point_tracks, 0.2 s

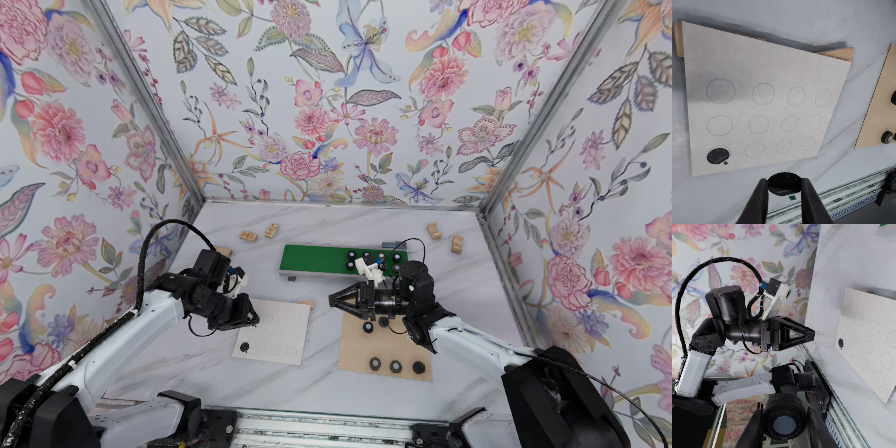R 2 179 649, -99 2 17, 15 56 82, 29. L -216 246 710, 43 51 74, 90 -33 -29, 24. Camera 809, -1 -65 -76
0: (389.4, 301.8, 0.628)
1: (335.4, 296.9, 0.629)
2: (338.6, 304.0, 0.669)
10: (216.2, 306.7, 0.620)
11: (258.3, 318.5, 0.703)
12: (244.5, 322.4, 0.716)

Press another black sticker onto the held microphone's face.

0: (389.6, 304.1, 0.616)
1: (336.2, 291.9, 0.611)
2: (336.1, 299.1, 0.645)
10: (215.1, 298.8, 0.594)
11: (265.3, 309.1, 0.664)
12: (254.4, 313.3, 0.683)
